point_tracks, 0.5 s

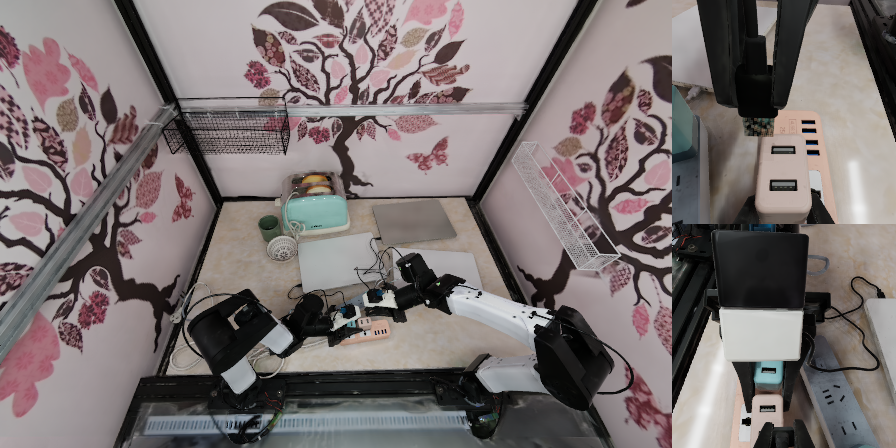R 97 250 773, -78 46 42, -16 -79 59, 13. L 64 304 815, 91 13 40, 17 76 -63, 26. Camera 877, -1 -64 -77
0: (407.6, 297.1, 0.722)
1: (371.4, 317.7, 0.763)
2: (368.7, 306.1, 0.783)
10: (320.0, 326.1, 0.768)
11: (358.9, 333.0, 0.801)
12: (355.6, 317.8, 0.830)

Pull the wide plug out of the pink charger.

0: (421.4, 293.0, 0.704)
1: (385.7, 316.0, 0.748)
2: (382.9, 306.5, 0.765)
10: (320.3, 325.9, 0.767)
11: (359.2, 332.6, 0.800)
12: (356.5, 318.9, 0.825)
